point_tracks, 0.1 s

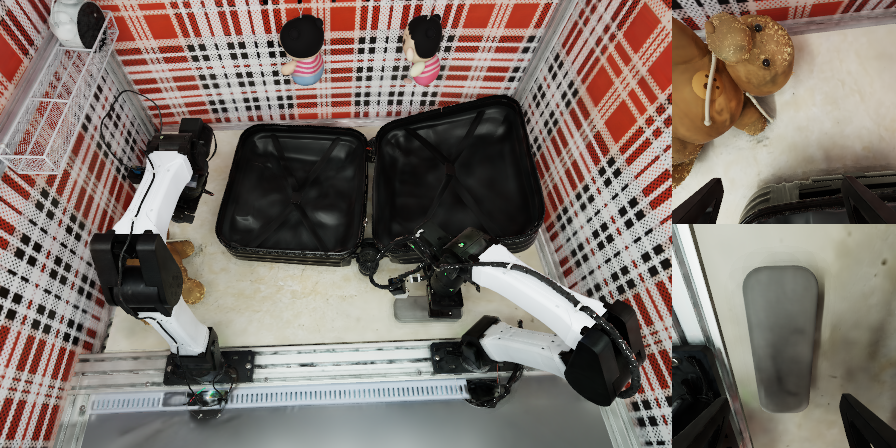R 228 170 872, 1 51 86, 0 -86 51, 81. L -359 -48 894, -44 34 83, 12 -89 43, 80. Camera 930, -1 -50 -86
0: (448.3, 277.8, 0.769)
1: (438.6, 320.1, 0.847)
2: (432.7, 277.8, 0.898)
10: (188.5, 181.2, 0.794)
11: (188.9, 185.4, 0.916)
12: (176.2, 222.7, 0.872)

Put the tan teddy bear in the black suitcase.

0: (448.3, 277.8, 0.769)
1: (438.7, 320.2, 0.847)
2: (432.7, 277.6, 0.898)
10: (174.0, 184.7, 0.780)
11: (164.1, 191.0, 0.890)
12: (160.1, 230.4, 0.847)
